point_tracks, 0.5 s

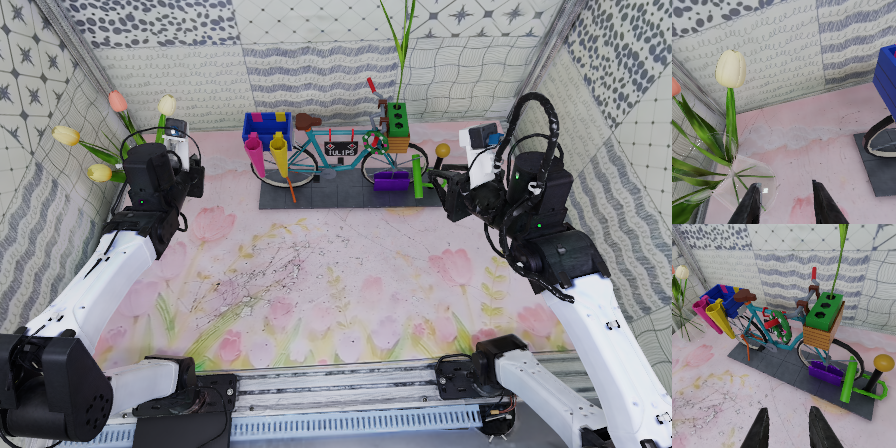R 182 -88 665, -50 -51 70, 86 -34 37, 22. L -310 -133 784, -12 -58 80, 96 13 23, 31. Camera 858, -1 -51 -86
0: (495.3, 206.1, 0.581)
1: (431.2, 176.9, 0.657)
2: (449.6, 169.8, 0.673)
10: (171.5, 189.0, 0.688)
11: (197.7, 161.1, 0.790)
12: (171.6, 157.1, 0.778)

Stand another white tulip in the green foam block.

0: (494.1, 209.3, 0.585)
1: (428.3, 184.6, 0.663)
2: (445.6, 176.9, 0.680)
10: (177.1, 177.0, 0.738)
11: (185.5, 149.3, 0.834)
12: (159.6, 145.9, 0.809)
